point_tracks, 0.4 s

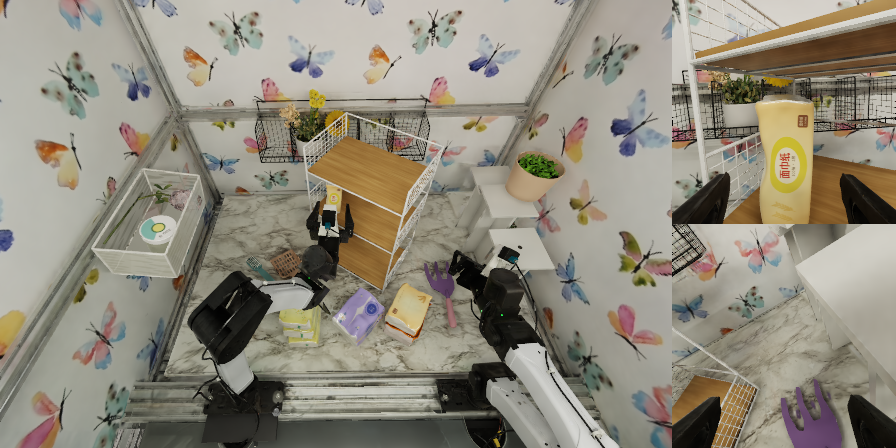R 379 106 791, 11 -53 84, 88 44 17, 89. L -10 -45 780, 10 -92 38, 100 9 -3, 74. Camera 878, -1 -63 -77
0: (486.0, 293.4, 0.690)
1: (455.5, 253.5, 0.781)
2: (486.9, 269.8, 0.800)
10: (327.9, 249.2, 0.735)
11: (349.4, 209.2, 0.779)
12: (315.7, 206.2, 0.782)

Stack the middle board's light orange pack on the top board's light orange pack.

0: (486.0, 293.3, 0.690)
1: (455.5, 253.5, 0.781)
2: (486.9, 269.8, 0.799)
10: (330.8, 234.1, 0.755)
11: (351.8, 195.8, 0.798)
12: (318.8, 193.5, 0.804)
